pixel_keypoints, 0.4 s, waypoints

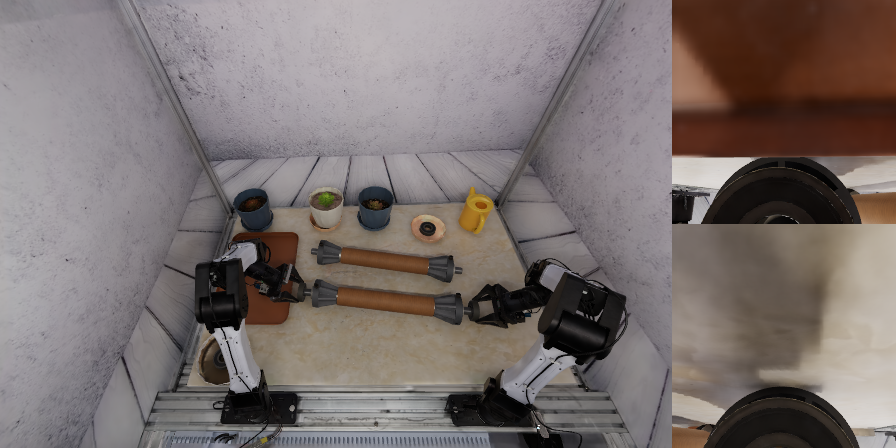R 437 265 890, -62 43 65, -14 76 -63, 63. L -128 222 964, 73 52 45, 14 -75 64, 63. Camera 924, -5 -65 -76

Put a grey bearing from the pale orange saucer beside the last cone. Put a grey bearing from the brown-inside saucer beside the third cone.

R679614500637612497641647504 L434575499466584495462614501
